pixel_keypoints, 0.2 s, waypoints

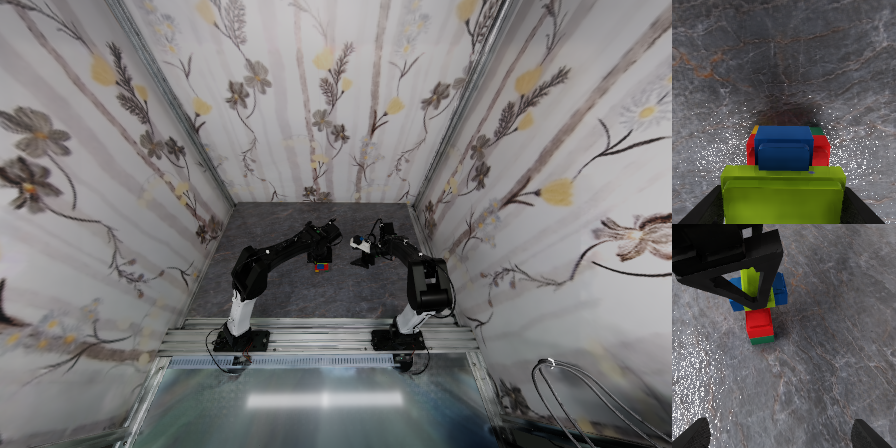R 83 144 888, -81 27 51, 15 -76 64, 77. L -72 167 905, -2 49 87, 100 0 3, 63. Camera 900, 1 -63 -78

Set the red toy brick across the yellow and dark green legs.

R542540501517560506519536497 L484541502489555501481556503
